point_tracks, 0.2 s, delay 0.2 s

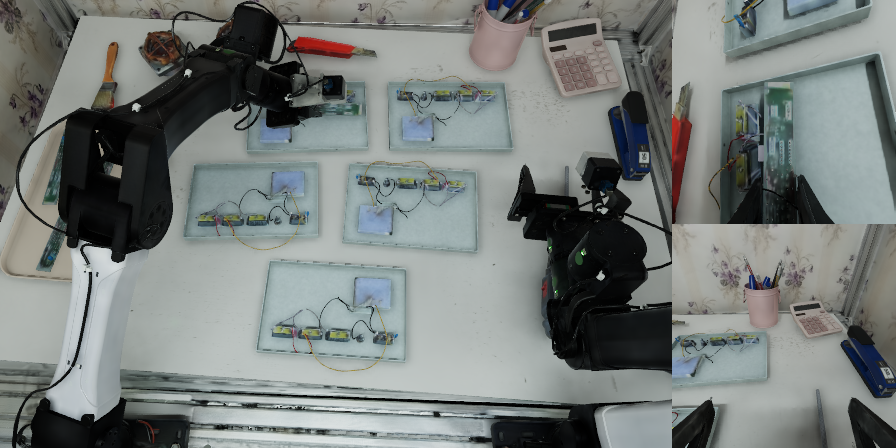R 317 -66 677, 13 -83 54, 99 10 -8, 95. L -36 -208 852, 60 4 80, -4 100 -2, 23. Camera 718, -1 -42 -91
0: (572.9, 250.3, 0.611)
1: (518.9, 173.4, 0.681)
2: (603.3, 180.7, 0.672)
10: (267.5, 89.1, 0.756)
11: (315.1, 118.7, 0.851)
12: (316.0, 94.7, 0.852)

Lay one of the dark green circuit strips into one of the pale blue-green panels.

0: (572.9, 250.2, 0.611)
1: (519.0, 173.4, 0.681)
2: (603.3, 180.6, 0.672)
10: (268.8, 88.7, 0.766)
11: (315.8, 114.2, 0.863)
12: (316.3, 95.8, 0.863)
